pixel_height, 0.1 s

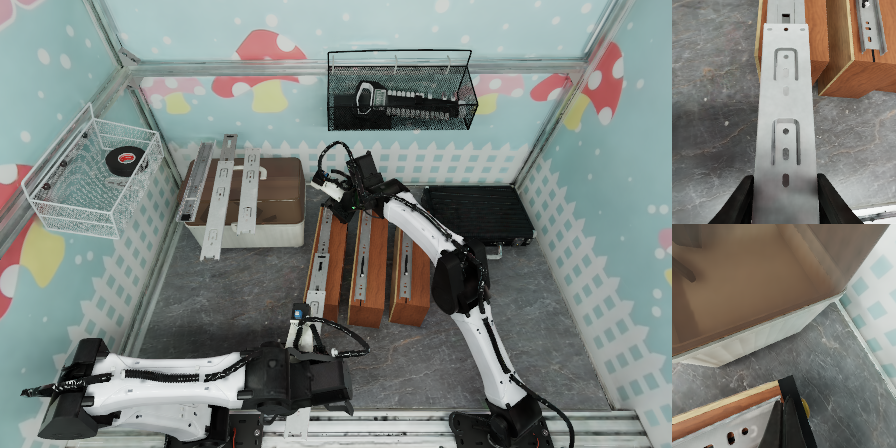R -12 737 663, -60 67 43, 43 -18 88, 0. L -51 725 250, 12 77 62, 99 -8 -9, 41. Camera 873, 1 78 63, 100 -1 0

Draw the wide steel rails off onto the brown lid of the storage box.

R332214110491501493500 L304356135497502508459
